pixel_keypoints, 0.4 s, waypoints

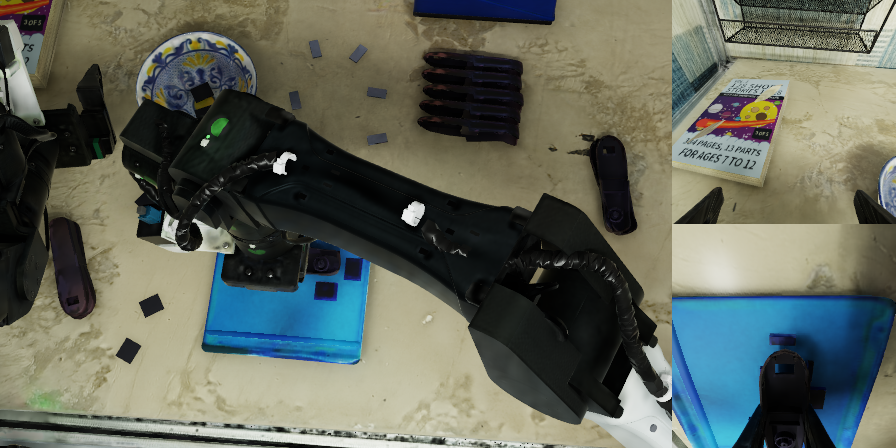R -49 31 847, 11 32 94, 12 -94 30, 27. L -279 -135 869, -3 -73 68, 100 -7 -3, 92. Camera 860, -4 -31 -95

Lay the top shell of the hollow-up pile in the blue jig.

R426492510447568514450538504
